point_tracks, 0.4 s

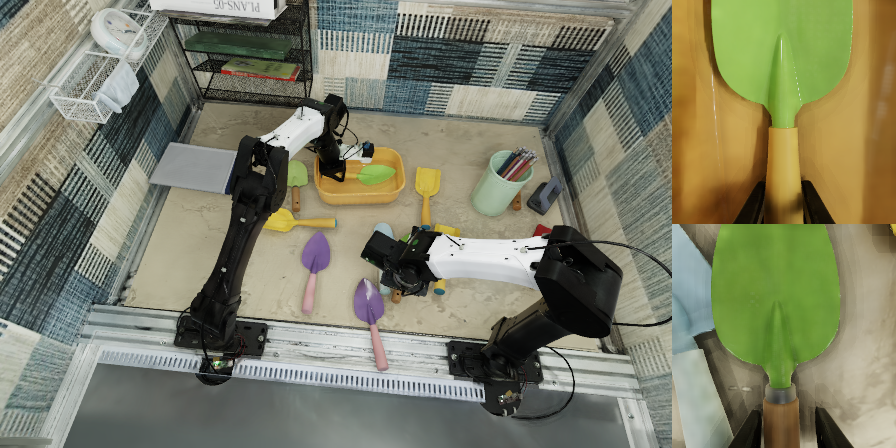R 161 134 882, 9 25 97, 95 27 -15, 36. L 13 -141 1046, 30 49 82, 2 85 -52, 23. Camera 845, 2 -51 -86
0: (407.9, 273.7, 0.766)
1: (391.4, 276.0, 0.886)
2: (414.1, 282.8, 0.878)
10: (326.8, 147.1, 0.948)
11: (340.6, 180.8, 1.035)
12: (340.2, 169.0, 1.057)

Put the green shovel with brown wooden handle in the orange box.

0: (407.8, 273.7, 0.766)
1: (398.5, 278.1, 0.884)
2: (406.6, 280.5, 0.881)
10: (326.8, 146.9, 0.947)
11: (341.0, 182.4, 1.030)
12: (340.4, 167.1, 1.060)
